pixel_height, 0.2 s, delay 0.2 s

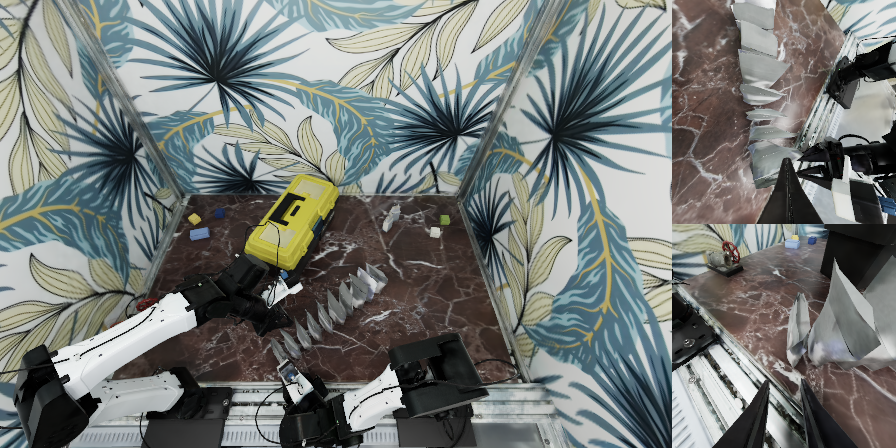R -111 840 164, -57 52 63, 74 1 67, 32. L -114 724 268, 63 78 -1, 49 -41 -77, 0. Camera 894, 0 78 62, 100 0 0

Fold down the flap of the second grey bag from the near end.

R306370058502504499501 L293320156496501509500
